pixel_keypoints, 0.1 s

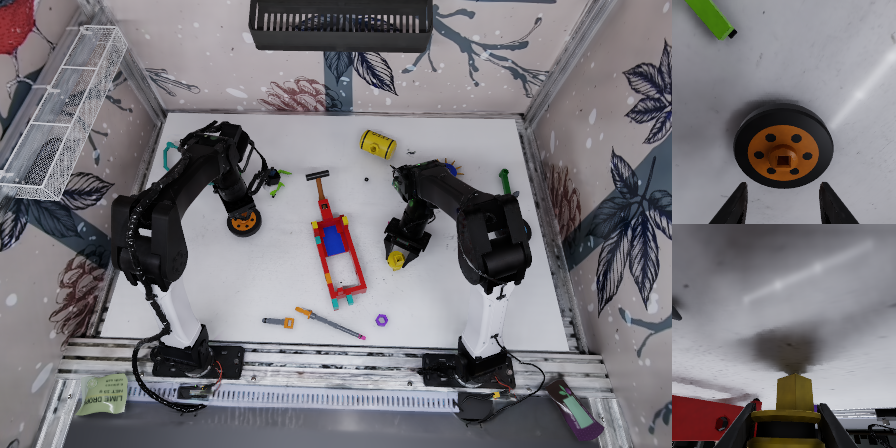R 150 86 931, -23 78 58, 88 43 -22, 41. L -238 -37 956, 1 45 90, 49 78 -39, 46. Camera 908, -1 -45 -89

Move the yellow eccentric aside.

R581486467561538478568542488 L395440500413495498401462502
